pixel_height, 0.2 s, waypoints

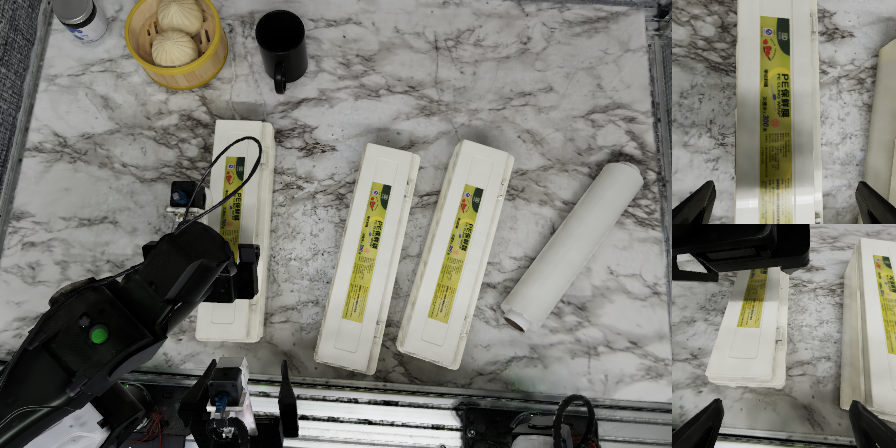R -115 643 -58, 1 57 82, 100 -1 -1, 89. L -160 644 98, 15 86 48, 99 -15 -5, 93. Camera 780, 0 98 21, 100 0 0

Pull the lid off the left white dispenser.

R249371138500500500501 L226255114493501508500
